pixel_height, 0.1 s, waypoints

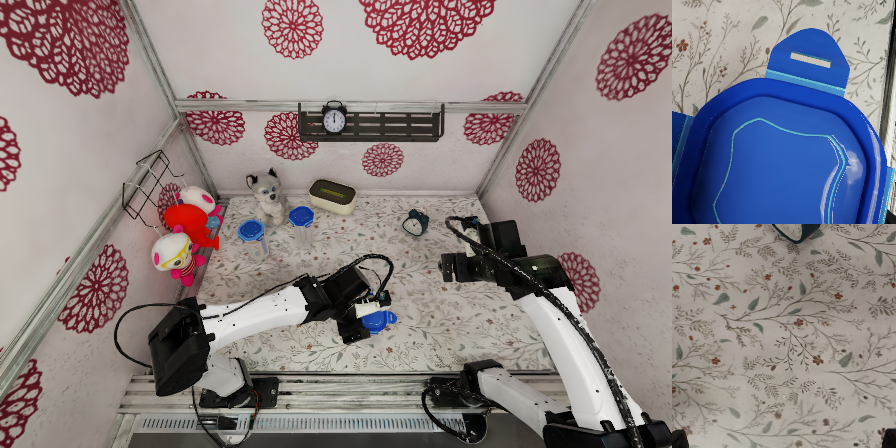R 321 617 379, -5 82 57, 100 0 9, 92. L 73 745 283, 51 85 10, 18 1 -98, 82. Camera 879, 0 77 64, 100 0 0

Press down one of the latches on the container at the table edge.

R460264262499499501501 L361321131499500502511
